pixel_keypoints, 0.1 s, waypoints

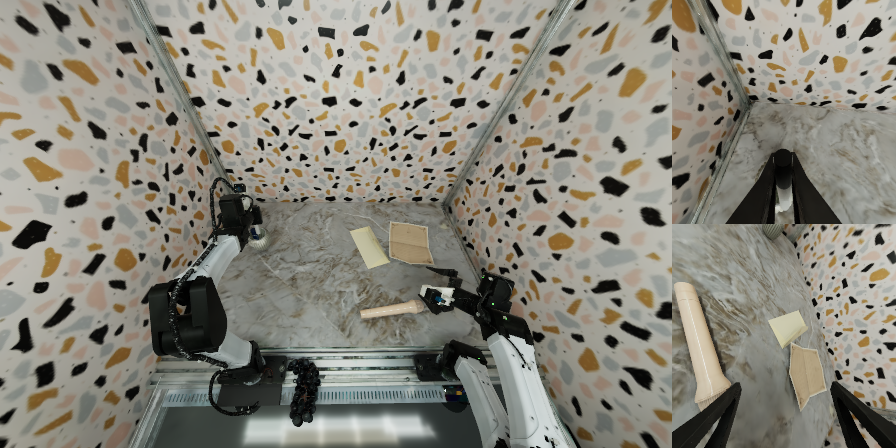R 297 193 661, -57 -20 80, 24 -97 -7, 94. L -326 -59 775, -14 -40 91, 99 -11 10, 15. Camera 794, 1 -64 -77

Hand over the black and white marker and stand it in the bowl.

R643630458597629468610576498 L406495527418476521413476523
